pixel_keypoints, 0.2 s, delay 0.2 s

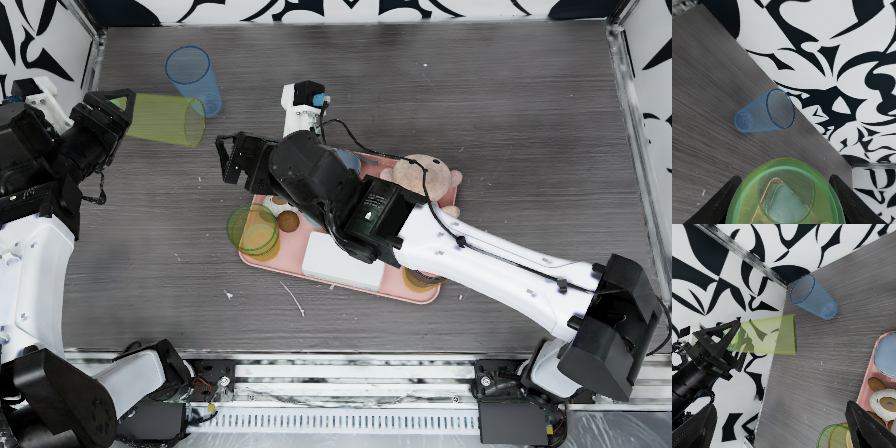R -117 -107 661, -64 -47 60, 68 1 73, 89. L -332 -176 736, 24 -69 68, 59 -46 -67, 63. Camera 873, -3 -31 -95

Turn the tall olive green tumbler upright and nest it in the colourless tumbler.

R510399502423313463466368495 L273408478311290446315344462
